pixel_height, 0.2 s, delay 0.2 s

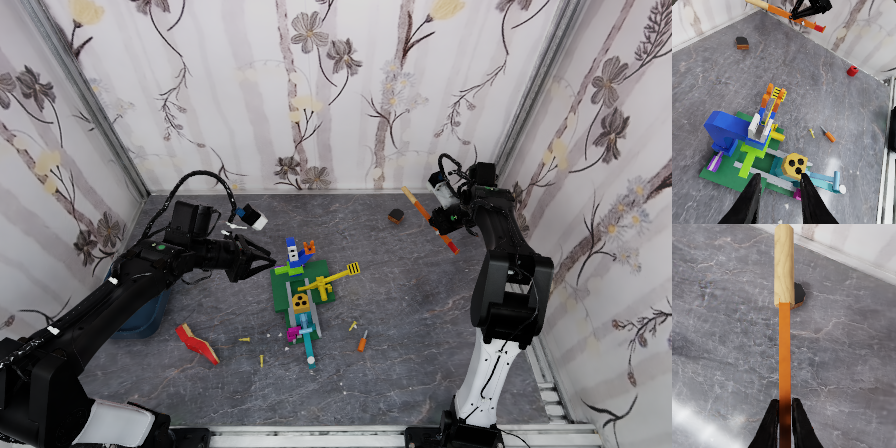R 259 750 628, -32 81 49, 87 6 48, 8. L -154 668 454, 78 55 29, 49 -25 -83, 25. Camera 903, 0 77 64, 100 0 0

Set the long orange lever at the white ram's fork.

R418213217512479508492 L270250267489469491505
